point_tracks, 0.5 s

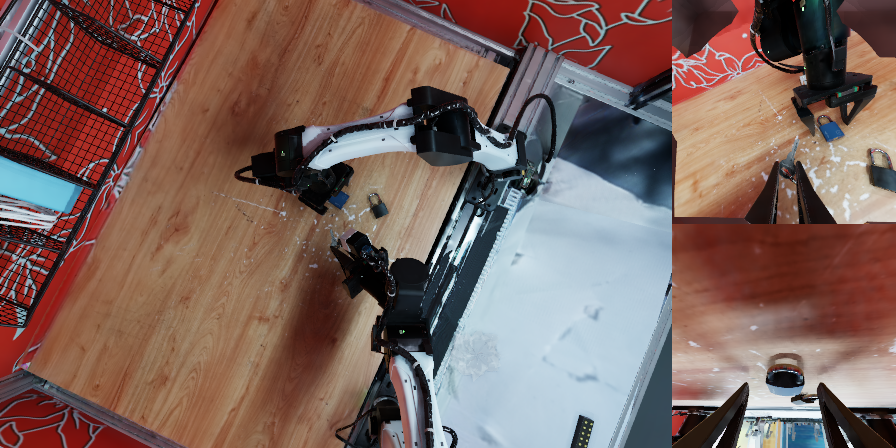R -2 -63 856, 30 29 91, 57 -82 8, 69. L 6 48 763, -65 -55 52, 74 -61 28, 18. Camera 872, 0 -8 -100
0: (317.0, 174.0, 0.747)
1: (323.9, 212.0, 0.853)
2: (346.4, 180.1, 0.860)
10: (381.7, 286.1, 0.700)
11: (345.9, 242.1, 0.768)
12: (332.0, 253.8, 0.757)

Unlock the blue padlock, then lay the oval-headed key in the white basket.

0: (315.7, 176.2, 0.762)
1: (324.2, 212.7, 0.868)
2: (346.4, 180.6, 0.872)
10: (381.7, 286.1, 0.700)
11: (342.7, 244.8, 0.765)
12: (335.3, 251.0, 0.760)
